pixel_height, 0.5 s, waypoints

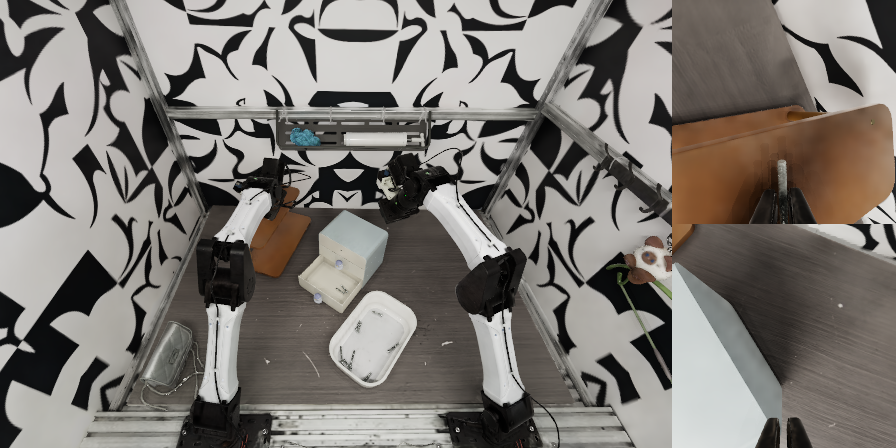R 168 608 622, -18 88 44, 92 -1 39, 3. L -203 657 711, -20 78 60, 41 -49 77, 5. Camera 820, 2 72 69, 100 -2 0

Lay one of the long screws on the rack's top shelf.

R388216213500500500499 L271205171500500501511
